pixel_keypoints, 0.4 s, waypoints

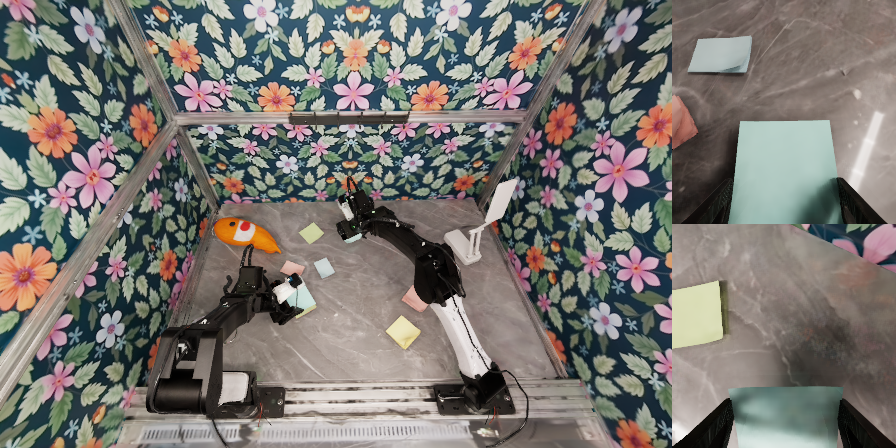R 46 14 1066, -30 13 95, 86 -40 33, 73. L -130 246 897, 62 18 77, 51 65 -56, 73. Camera 893, -1 -64 -77

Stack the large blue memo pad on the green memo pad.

R520501532500511530517498526 L430620514466634517454603510
